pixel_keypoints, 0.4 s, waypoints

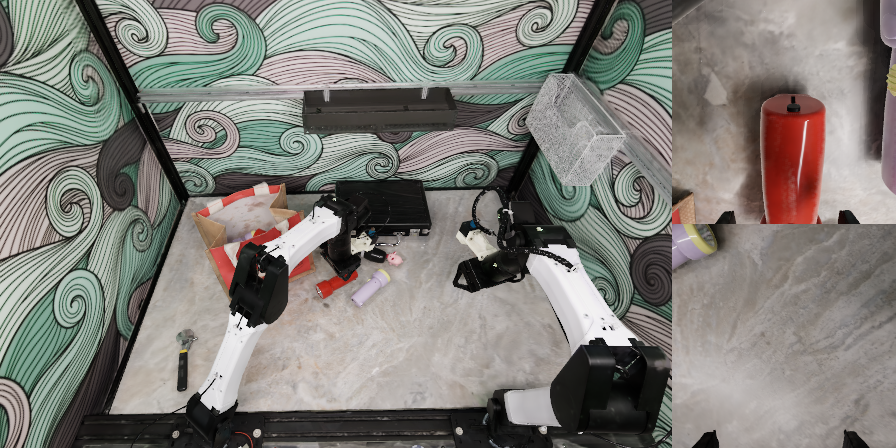R 305 128 820, -27 40 88, 91 -18 36, 58. L 12 128 969, 3 64 77, 56 62 -55, 47. Camera 879, -3 -66 -75

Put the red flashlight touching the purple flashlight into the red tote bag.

R666559500617589499645577502 L505542534511592532501569527
